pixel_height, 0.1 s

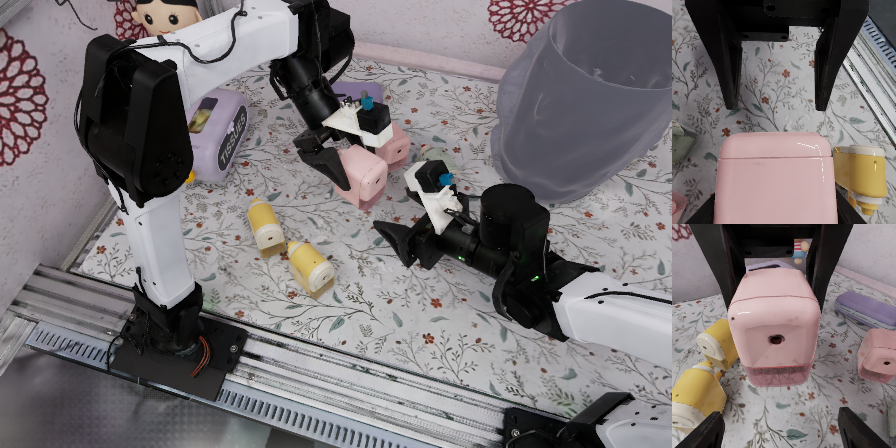R 84 539 357, -69 32 64, 68 0 73, 76. L 20 509 411, 48 75 -45, -67 -2 -74, 55. Camera 695, -2 85 53, 100 2 0

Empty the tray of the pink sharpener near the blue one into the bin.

R399211156500500500499 L356170188500499499475
